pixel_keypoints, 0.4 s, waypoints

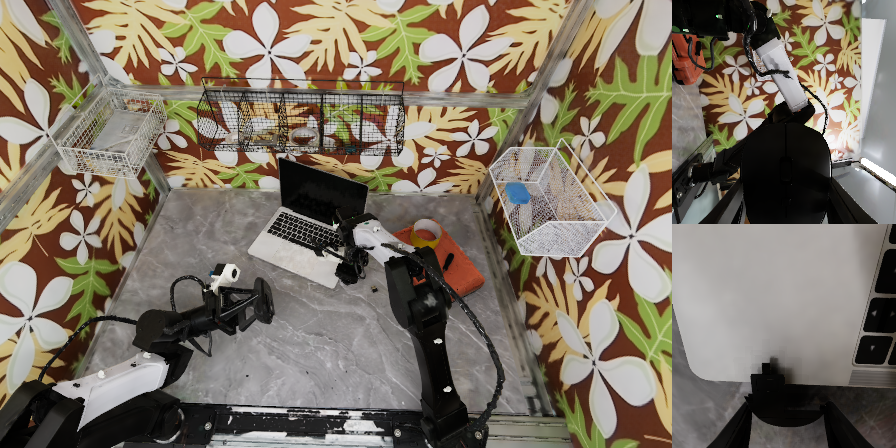R 41 152 984, -7 60 80, 38 -72 58, 52. L -159 157 675, 94 -33 -2, -21 -57 -80, 56. Camera 888, 0 -61 -79

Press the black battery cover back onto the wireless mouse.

R518542496509587500517561494 L369641502416605507429623495
